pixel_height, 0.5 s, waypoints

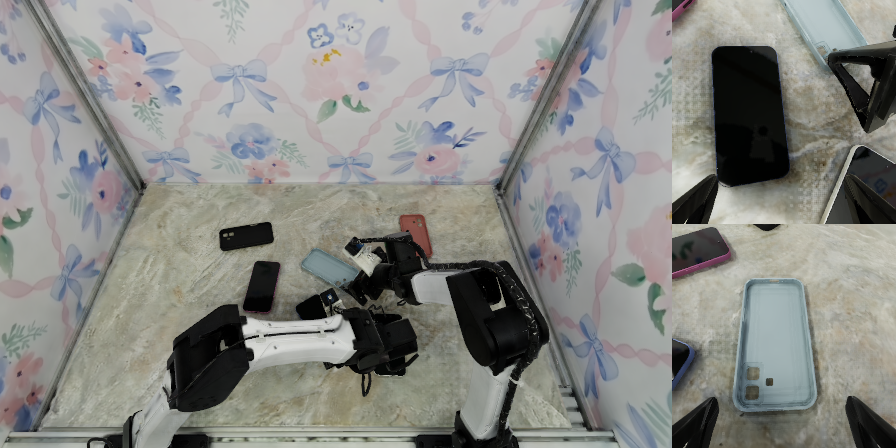R 53 828 507, -61 65 46, 57 -4 82, 94. L 21 811 343, -15 81 57, 88 -15 45, 94. Camera 872, 0 78 63, 100 0 0

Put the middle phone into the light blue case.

R353271051505497505500 L336334055506486510500
